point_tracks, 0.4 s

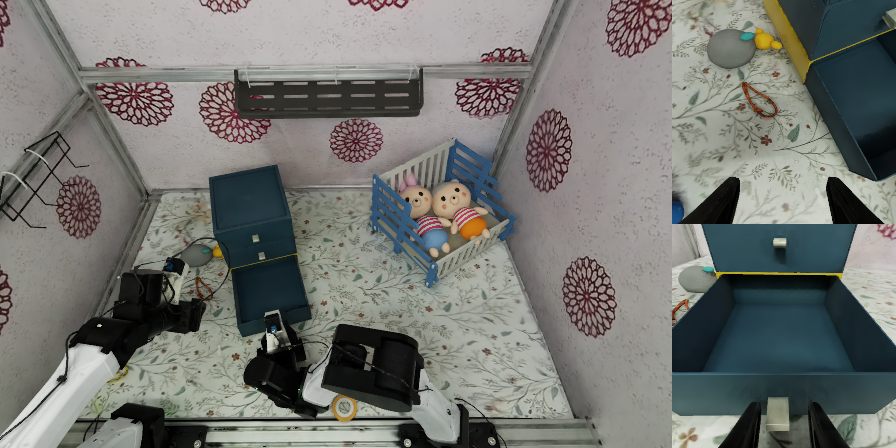R -141 253 890, -23 -51 83, 97 -21 14, 35. L -338 187 830, 10 2 99, 99 11 -10, 64. Camera 884, -1 -64 -76
0: (284.1, 369.1, 0.790)
1: (267.2, 330.6, 0.886)
2: (289.4, 325.0, 0.894)
10: (156.5, 319.0, 0.710)
11: (205.0, 308.8, 0.826)
12: (170.2, 303.9, 0.834)

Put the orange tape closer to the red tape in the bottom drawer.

0: (307.7, 388.2, 0.743)
1: (277.4, 358.0, 0.838)
2: (305.7, 342.9, 0.855)
10: (156.5, 319.1, 0.711)
11: (204.8, 308.8, 0.826)
12: (170.4, 304.0, 0.834)
